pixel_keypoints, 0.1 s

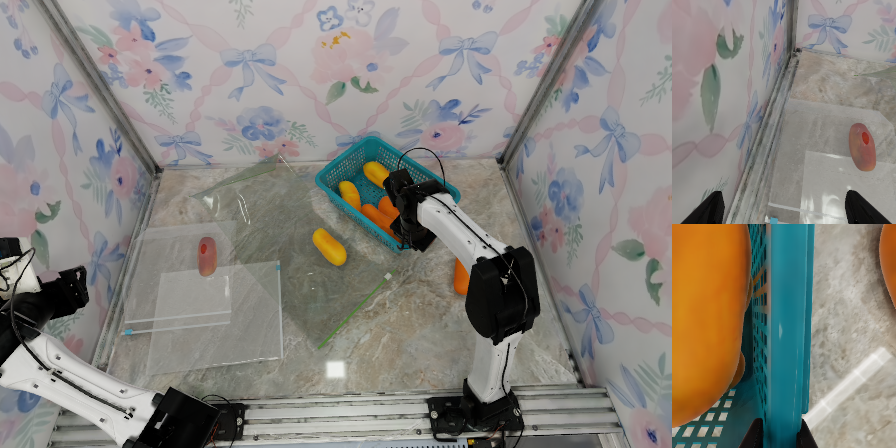R 202 44 941, 21 37 91, 72 57 -40, 18. L -500 97 658, -22 -38 90, 96 -24 14, 74. Camera 918, -1 -55 -84

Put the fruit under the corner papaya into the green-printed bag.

R579505495576526494586536497 L188641500254569501195591500
